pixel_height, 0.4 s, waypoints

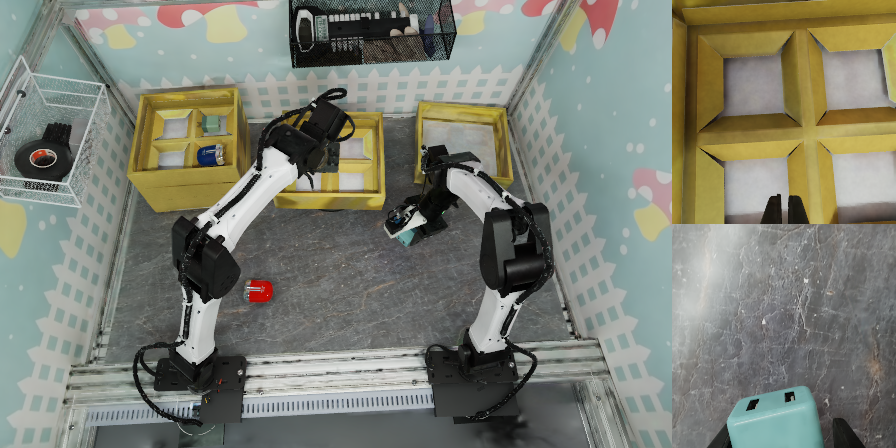R 177 901 434, -36 91 -18, -48 -2 88, 45. L -43 764 562, 4 83 56, 100 1 -7, 2. Camera 979, 0 89 45, 100 0 0

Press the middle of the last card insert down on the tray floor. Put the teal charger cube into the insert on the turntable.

R416224151502514506487 L308165236503524497501
